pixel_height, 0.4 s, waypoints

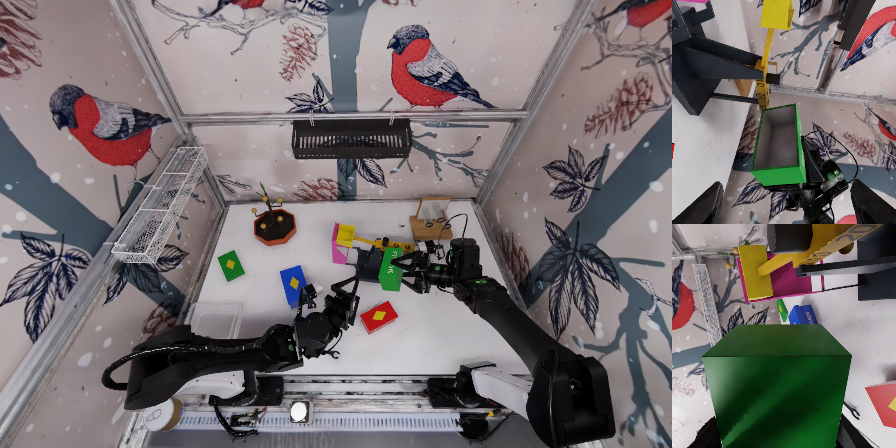R 161 688 394, -88 34 35, 29 94 -19, 61. L 37 679 327, 60 10 80, -3 -99 14, 85. Camera 899, -2 77 64, 100 2 0

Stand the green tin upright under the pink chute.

R387267224511498522489 L363295219503502487499
